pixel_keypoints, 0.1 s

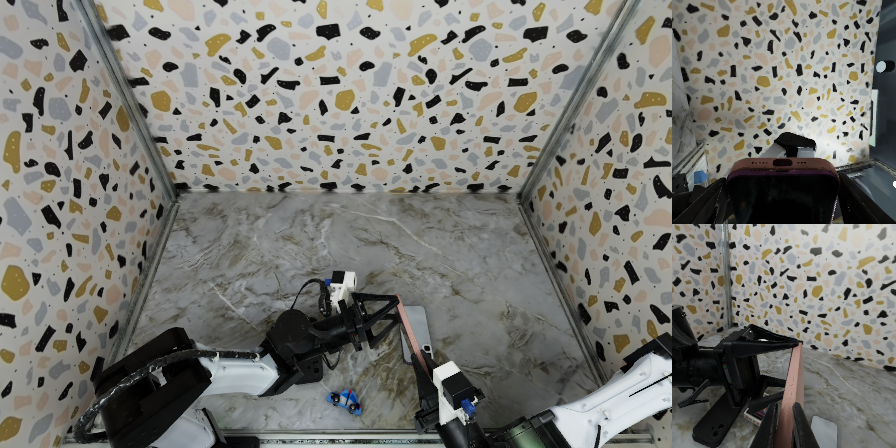R 135 217 594, -38 -72 58, 92 -35 17, 11. L 103 161 691, 94 -34 3, -18 -59 -78, 74. Camera 889, 1 -65 -76

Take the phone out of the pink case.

R622844485567730485578721485 L504656504563611506566638496
